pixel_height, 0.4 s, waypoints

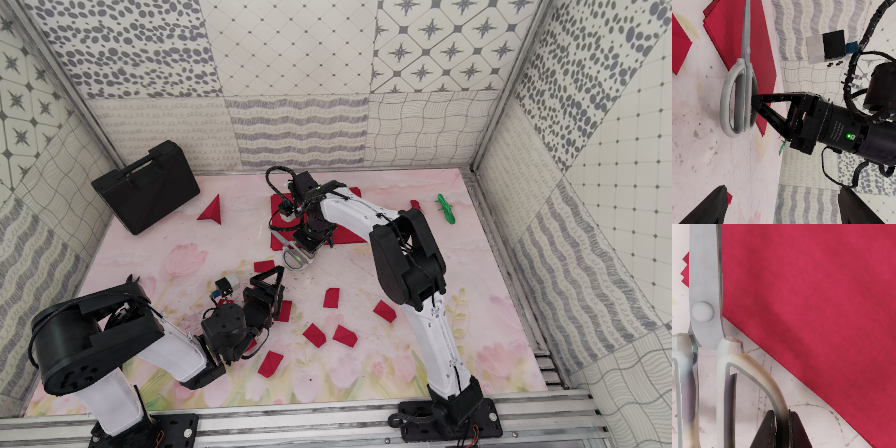R -66 754 522, -20 96 18, 64 -1 77, 9. L -129 694 381, 41 15 90, 9 -99 12, 71. Camera 794, 0 79 62, 100 0 0

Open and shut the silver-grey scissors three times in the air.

R309251019497498498491 L270281113503498495501
